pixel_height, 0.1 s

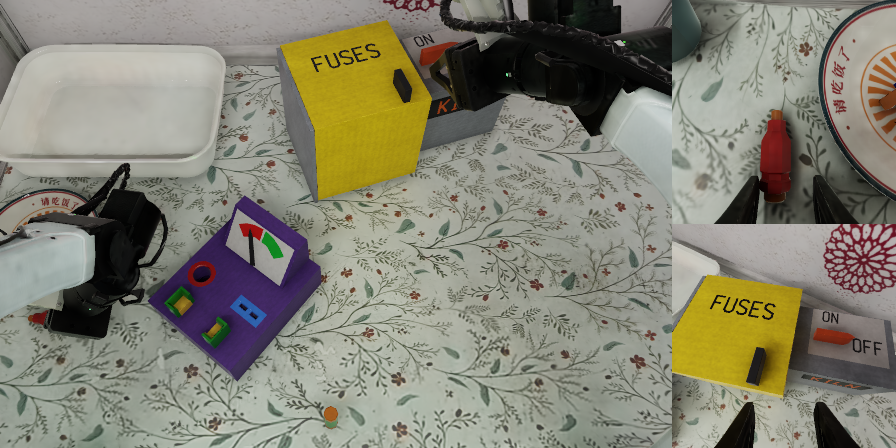R 143 451 471, -40 63 67, 86 1 51, 39. L -368 683 244, -63 78 3, 0 -5 100, 36. Camera 708, 0 87 49, 100 0 0

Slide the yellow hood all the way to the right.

R436068252509522503501 L067317016495501501499
